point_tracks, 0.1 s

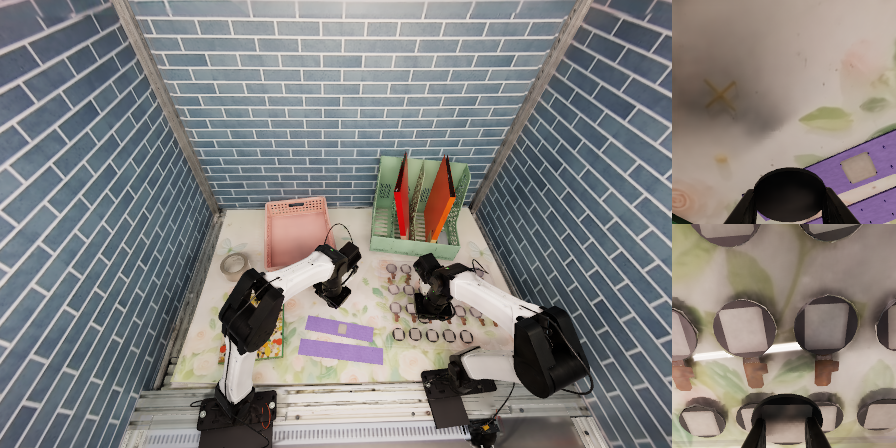R 282 292 861, -1 66 75, 100 7 -5, 24. L -12 248 879, 0 65 76, 77 49 -42, 39. Camera 891, 1 -66 -75
0: (436.1, 299.2, 0.771)
1: (418.3, 315.8, 0.862)
2: (432.2, 316.9, 0.860)
10: (331.9, 283.0, 0.787)
11: (339.4, 306.6, 0.866)
12: (325.6, 295.6, 0.891)

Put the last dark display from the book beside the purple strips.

0: (451.5, 304.3, 0.763)
1: (432.8, 321.1, 0.853)
2: (445.1, 321.7, 0.852)
10: (344.8, 282.2, 0.806)
11: (349.8, 305.7, 0.884)
12: (336.6, 296.0, 0.906)
